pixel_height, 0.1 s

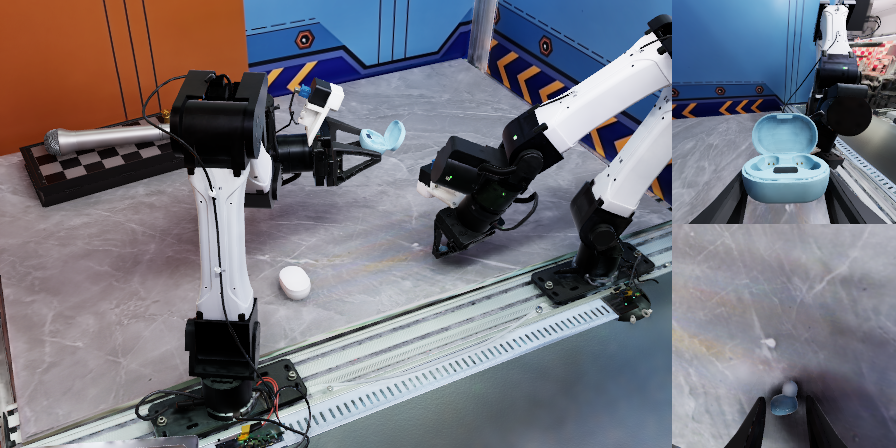R 185 770 930, -34 90 25, 76 11 64, 32. L 52 601 965, 99 -2 12, 12 -5 -99, 58. Camera 790, 0 61 79, 100 0 0

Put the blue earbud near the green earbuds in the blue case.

R447248019499500500499 L368148189500500500489
